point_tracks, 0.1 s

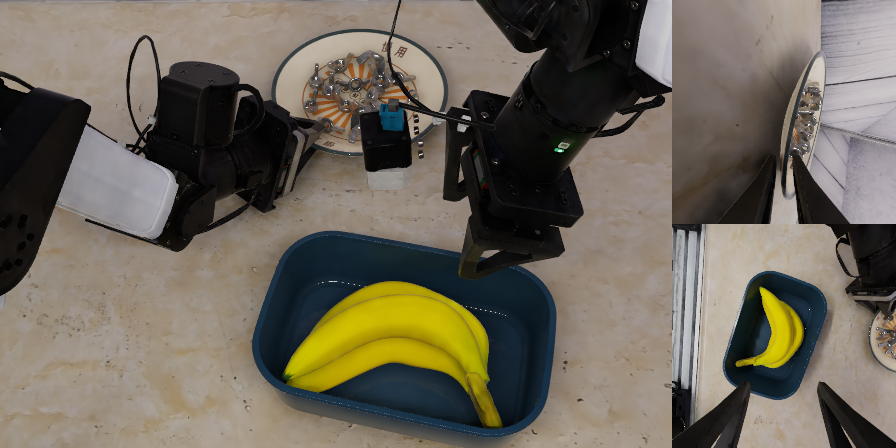R 98 1 644, -34 58 74, -8 -80 60, 67. L -28 -91 907, 60 -28 75, 27 -81 -52, 15. Camera 696, -3 -59 -81
0: (550.0, 117.6, 0.556)
1: (476.9, 273.5, 0.619)
2: (456.7, 181.1, 0.670)
10: (231.1, 163.4, 0.817)
11: (314.0, 123.3, 0.898)
12: (305.6, 152.2, 0.916)

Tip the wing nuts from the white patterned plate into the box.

0: (550.2, 117.9, 0.556)
1: (476.7, 273.4, 0.619)
2: (456.9, 181.2, 0.670)
10: (230.2, 165.2, 0.818)
11: (312.6, 125.9, 0.900)
12: (304.2, 154.7, 0.918)
